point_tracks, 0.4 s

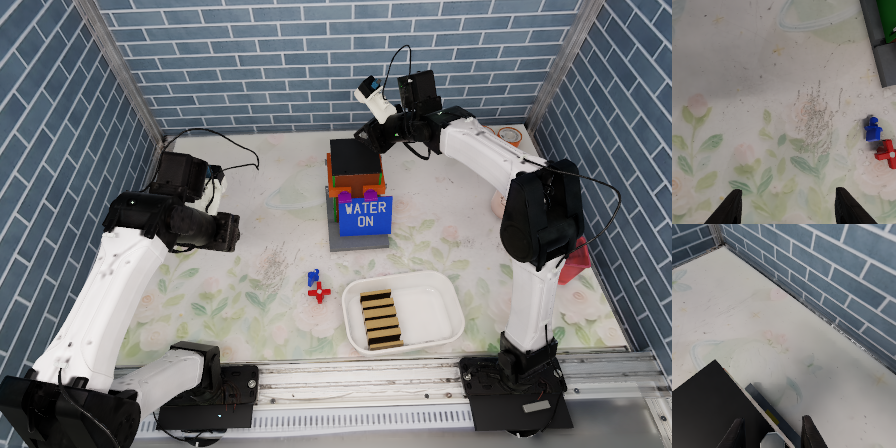R 65 -215 890, -61 -12 78, 65 -63 42, 33. L -226 19 749, 10 13 99, 99 11 -11, 60. Camera 836, -2 -57 -82
0: (402.9, 127.4, 0.797)
1: (356.8, 137.8, 0.879)
2: (371.1, 125.6, 0.902)
10: (191.9, 226.5, 0.630)
11: (240.3, 236.2, 0.744)
12: (201.2, 231.6, 0.753)

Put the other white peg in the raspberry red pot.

0: (403.2, 129.5, 0.800)
1: (357.7, 140.0, 0.884)
2: (372.3, 128.1, 0.906)
10: (191.9, 226.5, 0.630)
11: (240.3, 236.3, 0.744)
12: (201.2, 231.7, 0.753)
